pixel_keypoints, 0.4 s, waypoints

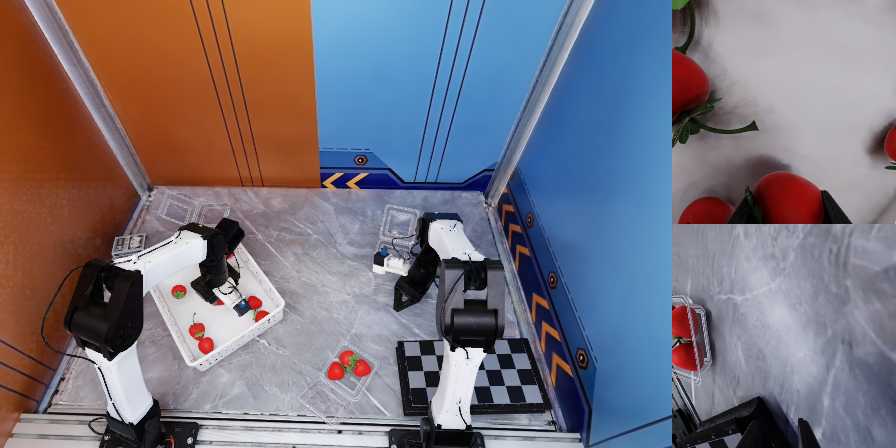R 158 198 925, -38 78 49, 50 -27 82, 22. L -303 190 974, -13 64 75, -66 51 -55, 37. Camera 920, -1 -64 -77

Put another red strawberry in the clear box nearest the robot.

R588567500560625499567614500 L379546394380602403393580403
